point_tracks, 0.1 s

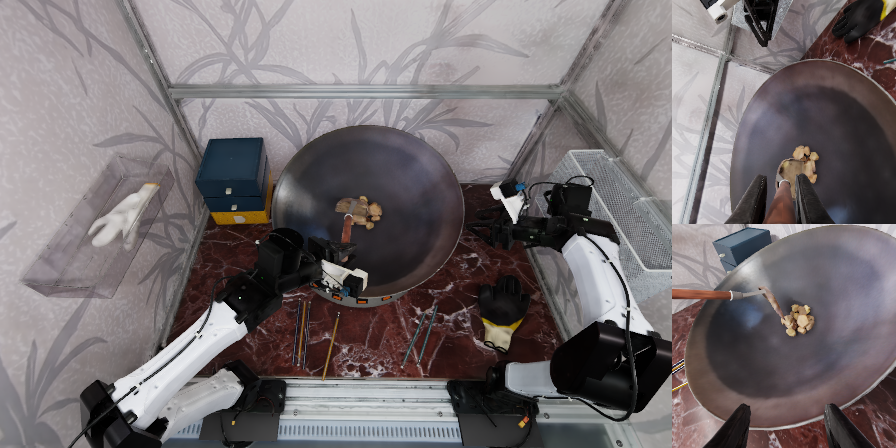R 341 -6 749, -72 -16 68, 65 -51 56, 50. L 32 62 671, 80 -23 56, -3 91 42, 19. Camera 881, -1 -60 -80
0: (532.6, 229.7, 0.668)
1: (470.1, 228.8, 0.729)
2: (481.4, 214.3, 0.769)
10: (303.4, 269.7, 0.605)
11: (350.1, 260.1, 0.679)
12: (350.9, 244.6, 0.663)

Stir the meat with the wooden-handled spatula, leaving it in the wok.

0: (527.0, 240.3, 0.663)
1: (465.4, 232.3, 0.728)
2: (479.2, 223.3, 0.770)
10: (303.4, 269.7, 0.605)
11: (350.3, 256.4, 0.675)
12: (350.7, 248.4, 0.667)
